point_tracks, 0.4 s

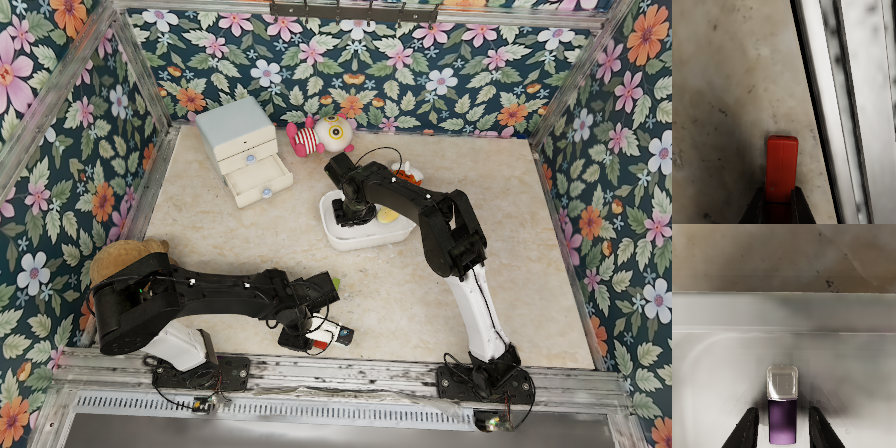R 38 -11 1104, -8 33 94, 97 -18 15, 30. L -60 262 930, 19 59 78, -29 80 -53, 16. Camera 944, 2 -54 -84
0: (355.9, 203.2, 0.991)
1: (341.2, 221.7, 1.100)
2: (359.2, 218.3, 1.108)
10: (295.1, 317.4, 0.837)
11: (306.9, 347.0, 0.921)
12: (312.1, 332.0, 0.940)

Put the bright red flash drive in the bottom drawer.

0: (355.9, 203.2, 0.991)
1: (341.1, 221.6, 1.100)
2: (359.2, 218.2, 1.107)
10: (283.4, 287.4, 0.812)
11: (299.9, 313.9, 0.905)
12: (302.2, 304.9, 0.915)
